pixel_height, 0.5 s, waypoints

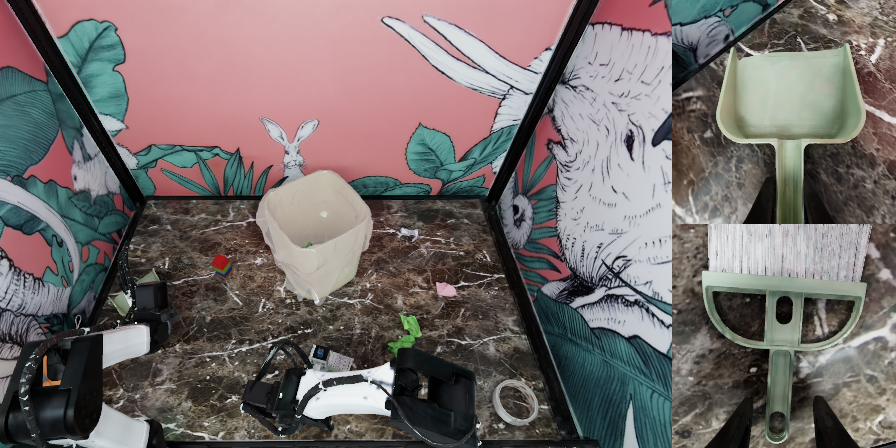R -44 889 216, 10 95 28, 96 -2 -27, 43. L -463 888 422, -47 72 51, 73 0 68, 18. Camera 912, 0 78 63, 100 0 0

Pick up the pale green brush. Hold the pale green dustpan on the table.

R315398033550504486501 L153316024500499500494
